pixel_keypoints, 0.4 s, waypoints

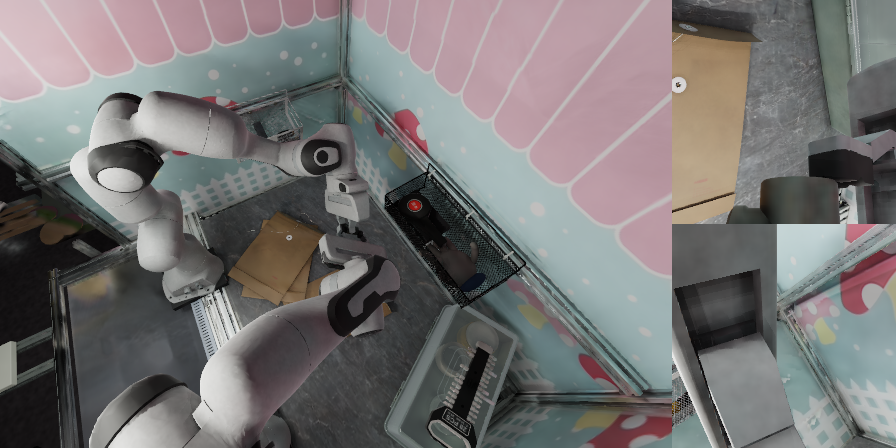R 43 24 838, -11 -80 59, 86 22 47, 54. L 32 10 853, 11 96 25, 45 18 -87, 33. Camera 1087, 0 -51 -86

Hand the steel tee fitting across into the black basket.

R521566514510508524519511501 L508444503514506520511505486
